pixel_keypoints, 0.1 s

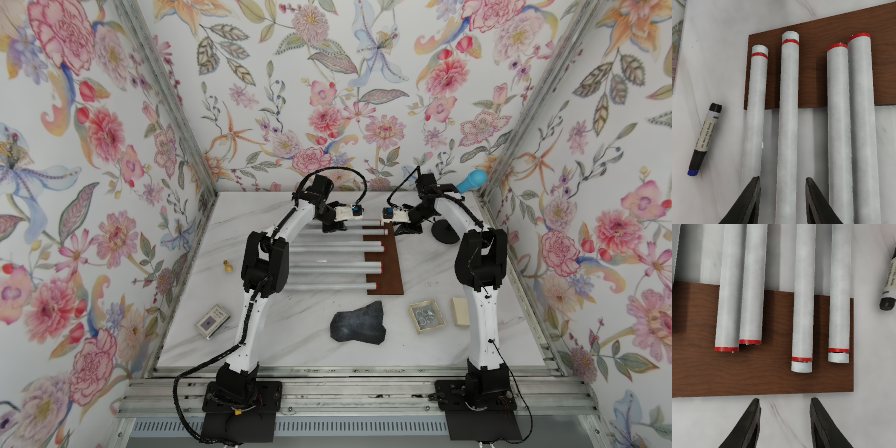R 215 16 1036, -49 43 76, -3 -87 48, 35. L 29 0 1035, 56 30 78, 2 93 -37, 33. Camera 887, 0 -63 -77

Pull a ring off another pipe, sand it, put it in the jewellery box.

R581481514558514510556491514 L488486521509511514509495511
